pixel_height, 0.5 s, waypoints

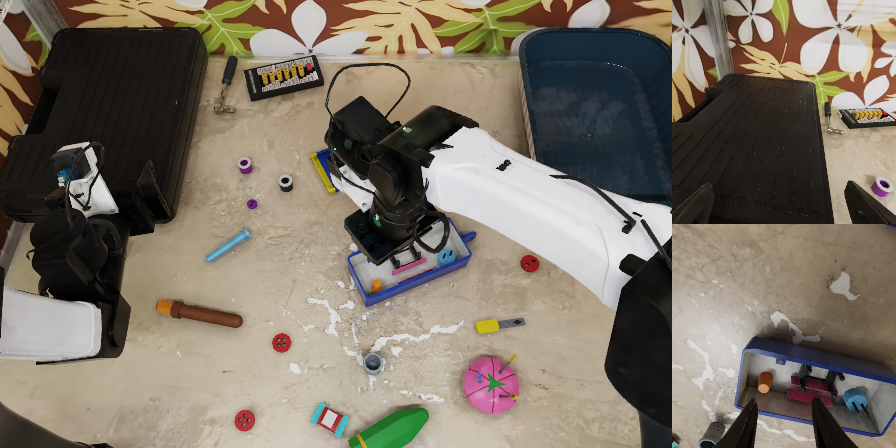R 41 622 302, -8 99 8, 81 2 59, 39. L -328 581 398, -13 16 98, 99 -5 14, 93. Camera 703, -3 88 48, 100 4 0

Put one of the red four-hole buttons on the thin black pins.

R282295077495491495501 L116175122500500500500
